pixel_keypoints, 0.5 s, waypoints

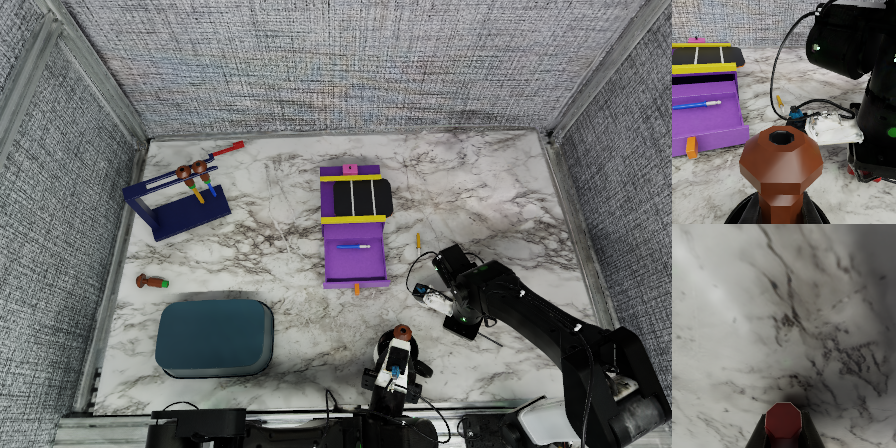R 280 220 890, 15 48 86, 49 -79 36, 15. L 120 227 752, 30 -72 63, 95 22 -21, 20. Camera 914, 0 -44 -90

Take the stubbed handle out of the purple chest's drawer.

R632622500621663496629635502 L543769499563676502552672496
